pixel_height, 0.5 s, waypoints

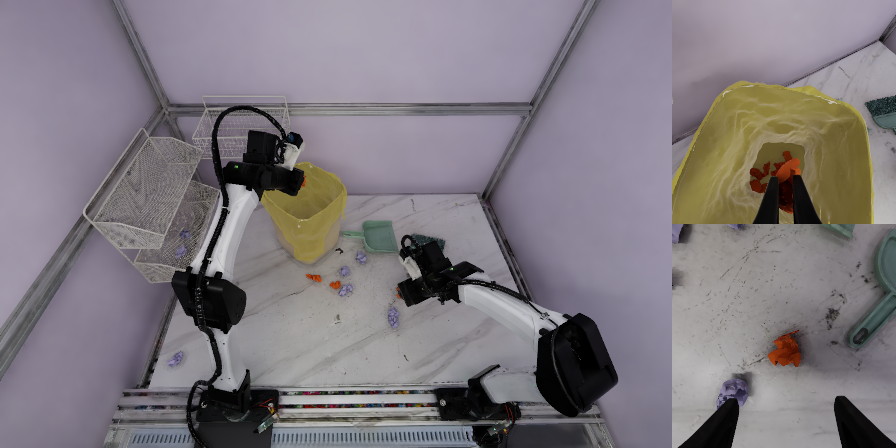R 227 816 412, -16 92 36, 90 -1 43, 68. L -101 577 626, 40 65 65, 86 -3 -51, 6. Camera 904, 0 78 63, 100 0 0

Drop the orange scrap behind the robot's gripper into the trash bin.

R411289088501499501501 L299173347507500498497
